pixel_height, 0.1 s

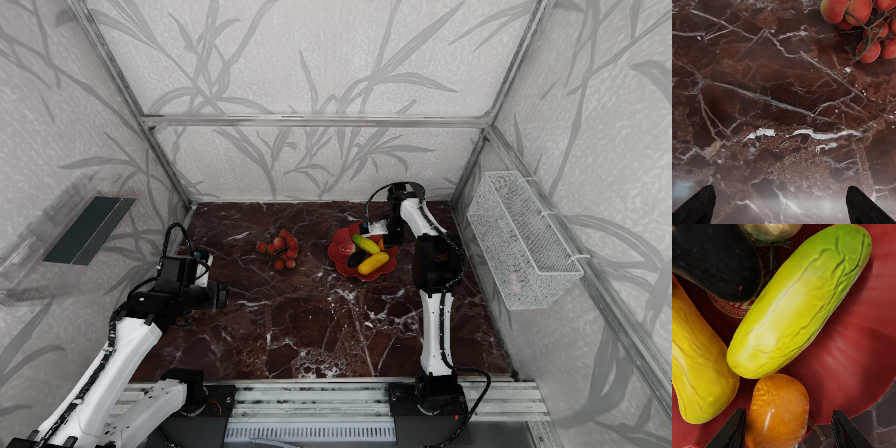R 186 817 620, -14 98 16, -4 -16 99, 55. L -344 720 364, 0 83 56, 100 1 0, 84. Camera 888, 0 76 65, 100 -1 0

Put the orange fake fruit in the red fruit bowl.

R386240074500500500501 L212291167500500500501
